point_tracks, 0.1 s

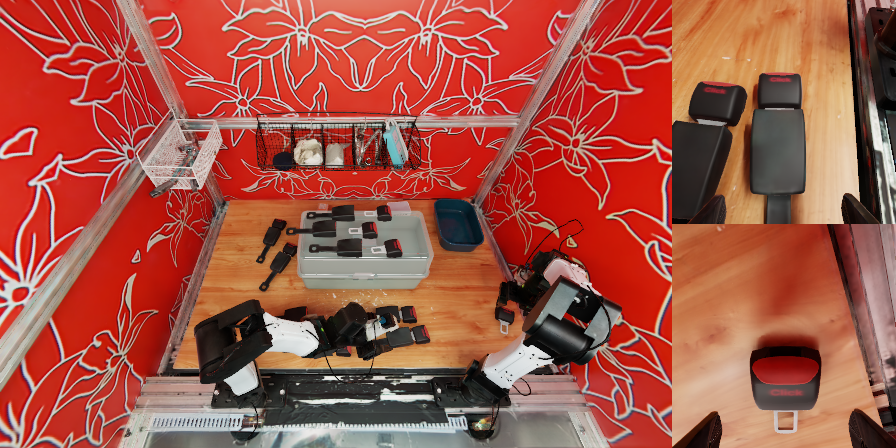R 554 264 853, 0 65 76, 92 30 -26, 73. L 142 330 793, 82 26 51, 16 75 -65, 69. Camera 887, 0 -65 -76
0: (533.2, 290.1, 0.762)
1: (496.3, 302.4, 0.865)
2: (528.6, 313.8, 0.841)
10: (352.0, 334.9, 0.733)
11: (388.9, 353.0, 0.765)
12: (380.4, 322.0, 0.822)

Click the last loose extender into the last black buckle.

0: (532.8, 290.6, 0.764)
1: (495.8, 302.8, 0.866)
2: (528.1, 314.2, 0.842)
10: (352.0, 334.2, 0.731)
11: (389.3, 352.3, 0.762)
12: (380.6, 320.9, 0.820)
